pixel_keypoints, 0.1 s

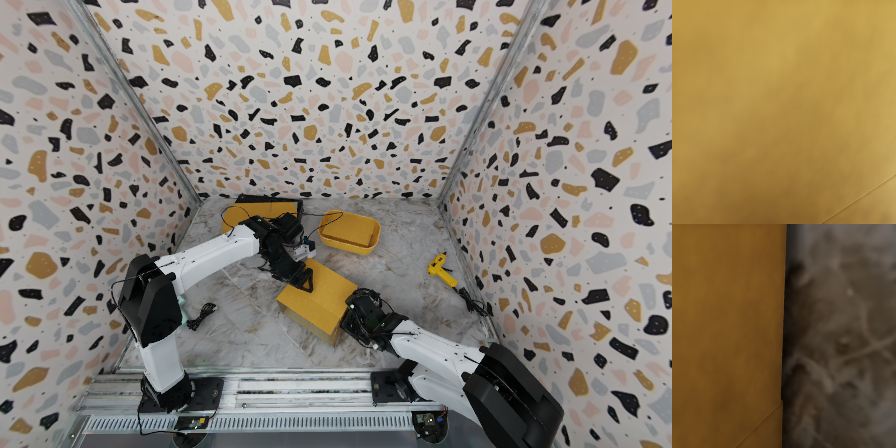R 35 321 748, -40 32 86, 76 64 11, 0. L -108 187 712, 38 74 55, 75 10 -65, 81. Camera 791, 2 -64 -77

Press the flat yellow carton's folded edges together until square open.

R530652499508644498512650499 L445550496475592514455580500
